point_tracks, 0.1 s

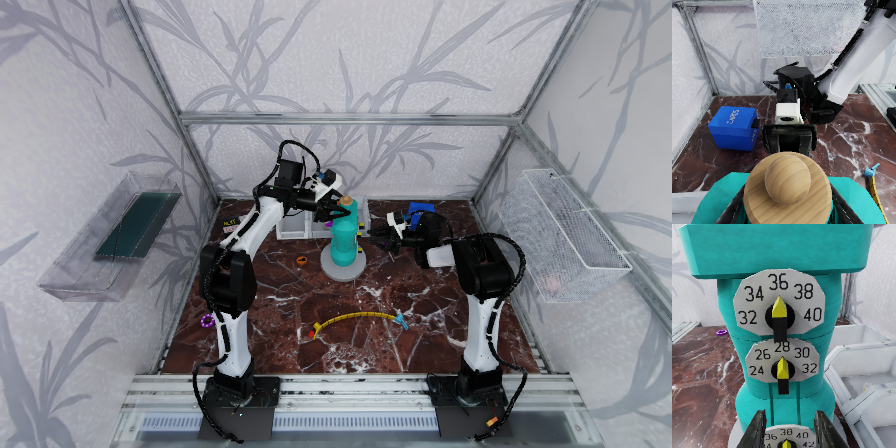R 117 41 905, -100 -5 4, 7 -74 67, 29. L 29 -49 798, 97 16 19, -1 77 -64, 38. Camera 887, 1 -63 -77
0: (407.9, 238.4, 0.900)
1: (371.4, 242.3, 0.889)
2: (371.1, 230.9, 0.922)
10: (305.2, 199.8, 0.775)
11: (346.1, 214.8, 0.779)
12: (345.7, 200.1, 0.816)

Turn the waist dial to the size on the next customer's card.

0: (408.2, 237.1, 0.891)
1: (371.4, 241.5, 0.880)
2: (371.0, 229.6, 0.912)
10: (305.2, 199.9, 0.775)
11: (346.1, 214.2, 0.781)
12: (345.8, 200.7, 0.815)
